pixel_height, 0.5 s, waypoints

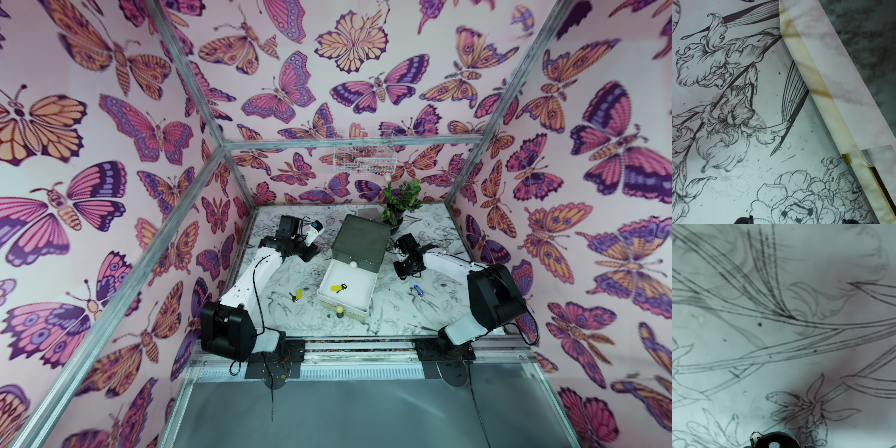R 272 845 408, -4 98 20, 97 -1 24, 22. L -104 697 443, 45 78 44, 70 0 -72, 35. Camera 877, -2 77 63, 100 3 0

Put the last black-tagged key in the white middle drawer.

R401269045503500501495 L315249181500500500501
